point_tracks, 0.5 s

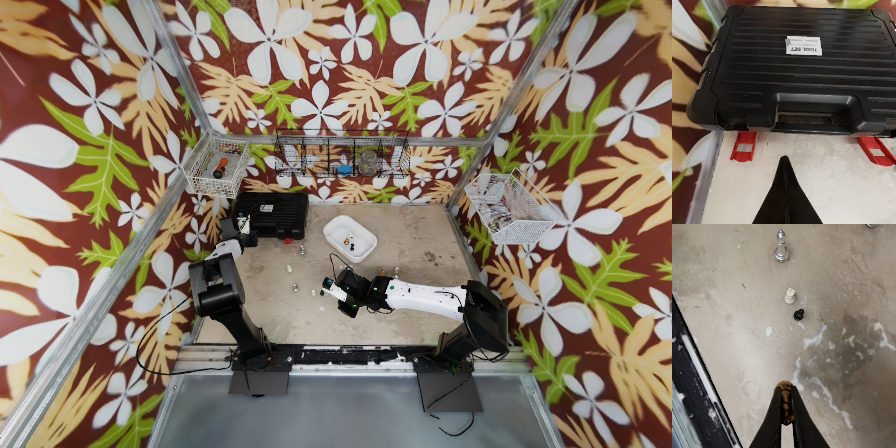R 20 286 808, -42 41 81, 43 -70 57, 12. L -374 54 974, -4 -10 99, 100 -2 4, 0. Camera 895, 1 -63 -78
0: (357.9, 297.8, 0.711)
1: (339.7, 306.4, 0.799)
2: (343.3, 298.5, 0.818)
10: (240.3, 241.1, 0.854)
11: (253.3, 236.3, 0.974)
12: (248.7, 236.4, 0.973)

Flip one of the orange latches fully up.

0: (357.9, 297.9, 0.711)
1: (340.4, 305.0, 0.803)
2: (342.7, 300.0, 0.814)
10: (228.4, 248.9, 0.846)
11: (243.9, 245.7, 0.966)
12: (239.3, 245.7, 0.966)
